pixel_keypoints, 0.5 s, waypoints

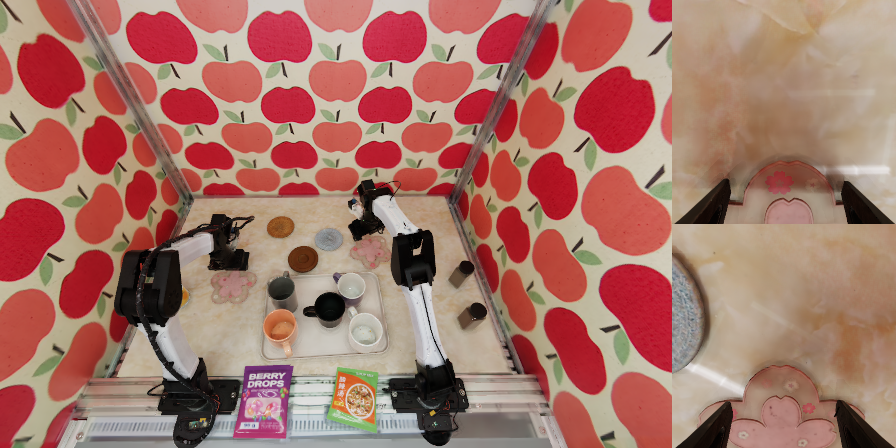R 104 41 1051, -11 50 86, 86 -39 34, 77. L -354 151 981, 0 46 89, 100 1 -1, 78. Camera 868, 1 -64 -77

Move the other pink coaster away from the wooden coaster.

R532499523516531521536516520 L385536465414556467382555468
